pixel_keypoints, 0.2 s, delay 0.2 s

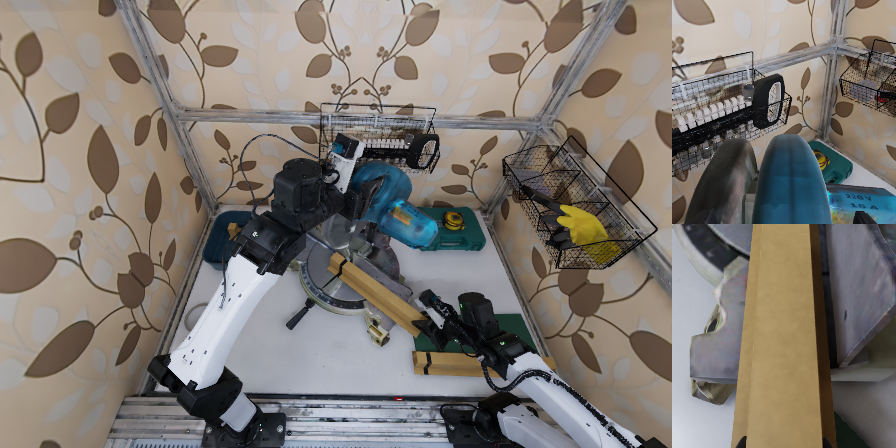R 232 267 819, -58 4 81, 66 -56 50, 30. L 54 -91 587, 66 -47 59, 74 52 -43, 64. Camera 909, 2 -65 -76

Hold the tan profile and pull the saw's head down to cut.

R622658499580646504585635492 L486471502542446505513420500
